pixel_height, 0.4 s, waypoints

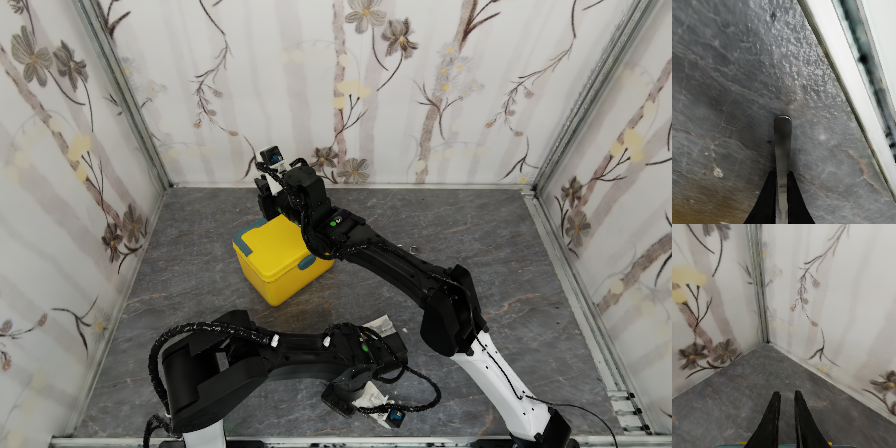R -156 610 632, -65 17 74, 75 1 66, 12. L 35 865 251, 0 100 0, -55 0 -84, 9. Camera 879, 1 77 64, 100 -1 0

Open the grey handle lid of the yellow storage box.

R262182269500500500499 L345384087504496494496
